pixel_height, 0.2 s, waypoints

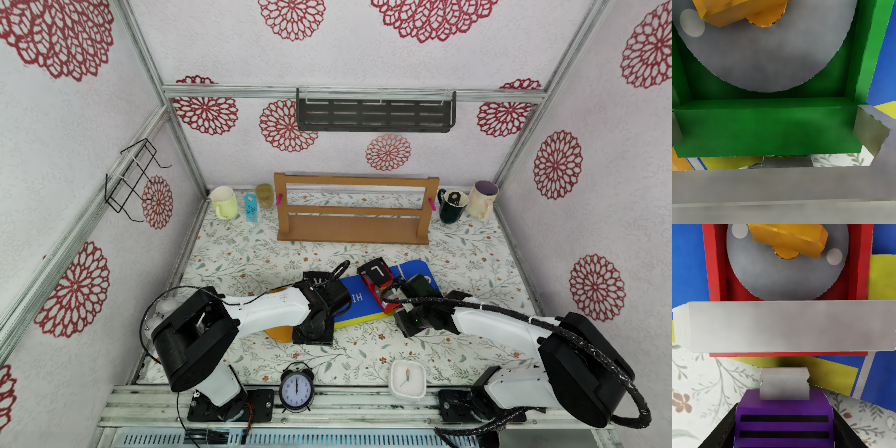R 212 847 354, -15 94 31, 89 -1 46, 54. L -47 845 296, 3 100 3, 100 -2 -6, 54. Camera 876, 1 77 64, 100 -1 0

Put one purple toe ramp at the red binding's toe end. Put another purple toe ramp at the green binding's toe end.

R407319029500500500475 L313337032502500502475
